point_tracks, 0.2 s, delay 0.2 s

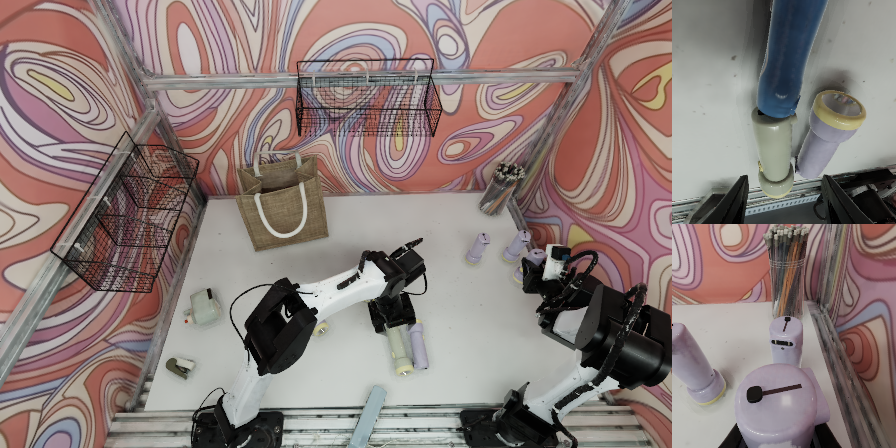R 546 106 898, 1 -59 81, 100 2 0, 36. L 153 264 816, 27 73 62, 96 -28 -8, 55. Camera 882, -2 -63 -78
0: (554.7, 294.8, 0.801)
1: (521.4, 261.8, 0.898)
2: (541.3, 262.1, 0.898)
10: (388.3, 300.3, 0.741)
11: (410.5, 324.2, 0.813)
12: (381.9, 331.7, 0.819)

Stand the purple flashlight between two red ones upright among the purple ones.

0: (558.2, 292.1, 0.794)
1: (531.5, 257.4, 0.886)
2: (538.9, 257.3, 0.886)
10: (386.8, 303.0, 0.740)
11: (407.5, 328.0, 0.812)
12: (379.1, 335.2, 0.815)
